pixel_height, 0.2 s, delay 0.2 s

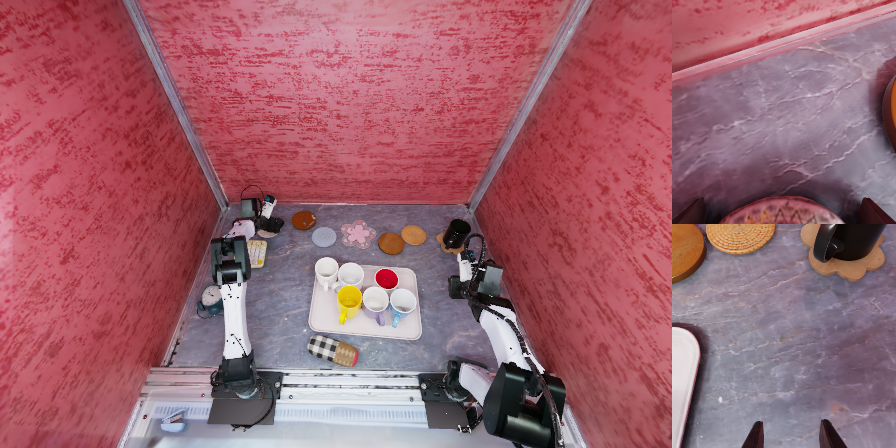R 399 817 438, 1 72 70, 100 0 -2, 32. L -284 915 792, 28 67 68, 92 0 -39, 88. Camera 928, 0 76 64, 100 0 0

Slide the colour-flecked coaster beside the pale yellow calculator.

R456281111500500500499 L264228006495505500499
